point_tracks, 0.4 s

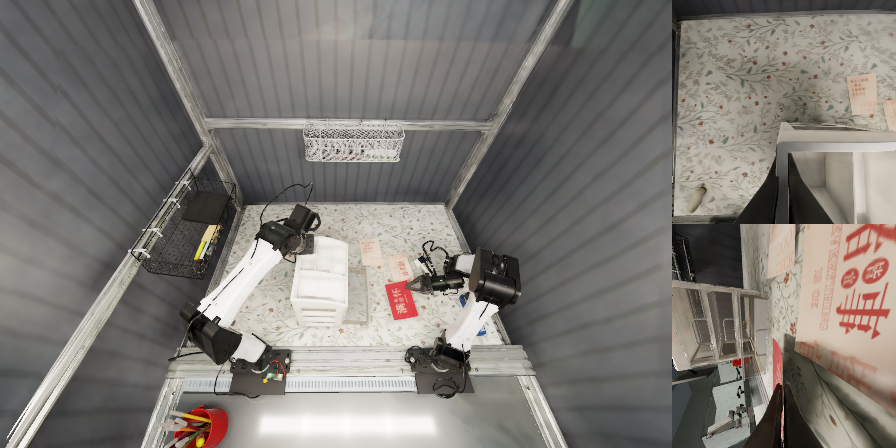R 295 255 890, -90 23 37, 44 46 77, 1. L -121 76 769, 0 16 99, 100 4 -1, 9. Camera 894, 0 -63 -78
0: (440.5, 282.9, 0.845)
1: (408.2, 286.0, 0.882)
2: (409.1, 287.3, 0.898)
10: (295.2, 242.9, 0.651)
11: (305.5, 245.7, 0.769)
12: (297.4, 245.4, 0.769)

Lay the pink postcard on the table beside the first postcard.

0: (439.5, 287.0, 0.848)
1: (407.4, 290.4, 0.881)
2: (408.3, 291.9, 0.896)
10: (295.1, 243.0, 0.650)
11: (304.3, 245.6, 0.769)
12: (298.6, 245.4, 0.769)
